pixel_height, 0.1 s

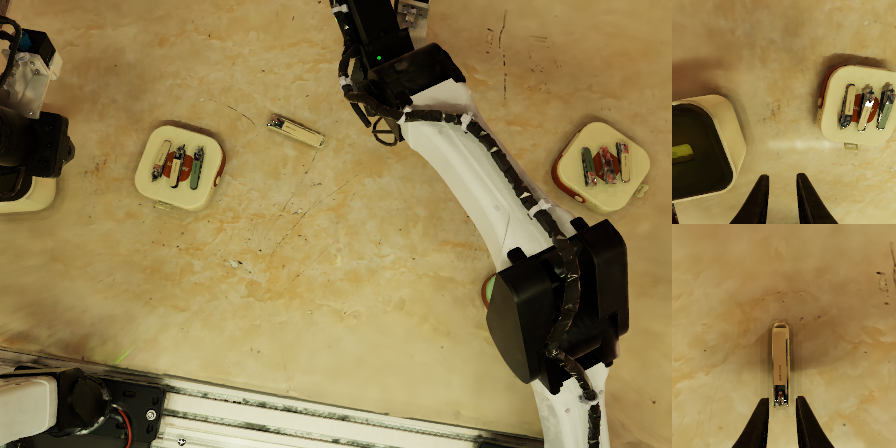R 84 705 341, 15 85 50, 96 0 -28, 19. L -332 628 204, 3 98 18, 99 0 -16, 19. Camera 767, 0 98 18, 100 0 0

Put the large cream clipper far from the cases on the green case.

R398071054499500500520 L056150139500500500501
